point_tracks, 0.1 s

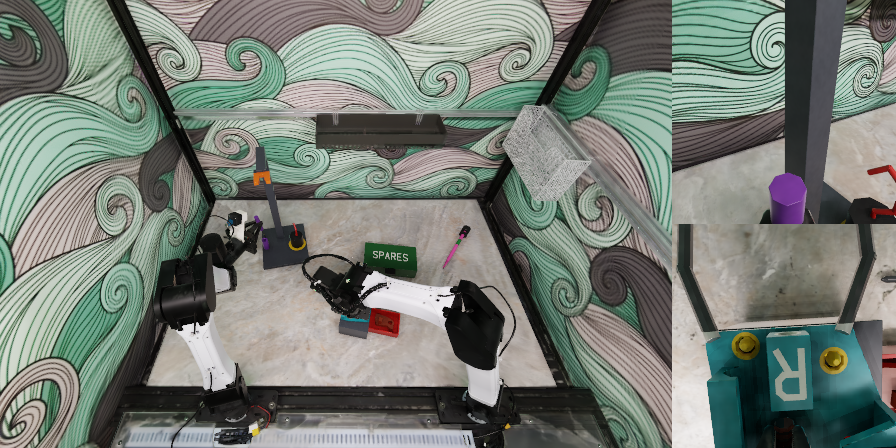R 50 241 848, 9 38 92, 96 21 -18, 9. L -255 0 953, 47 -66 58, 88 36 -31, 13. Camera 879, 0 -64 -77
0: (351.6, 301.5, 0.738)
1: (348.4, 305.6, 0.851)
2: (358.1, 308.3, 0.846)
10: (232.8, 250.2, 0.882)
11: (261.9, 225.8, 0.947)
12: (253.7, 222.1, 0.958)

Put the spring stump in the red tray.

0: (352.2, 299.5, 0.730)
1: (350.0, 304.6, 0.842)
2: (356.8, 306.4, 0.839)
10: (232.7, 247.4, 0.876)
11: (260.9, 223.7, 0.947)
12: (256.0, 221.4, 0.953)
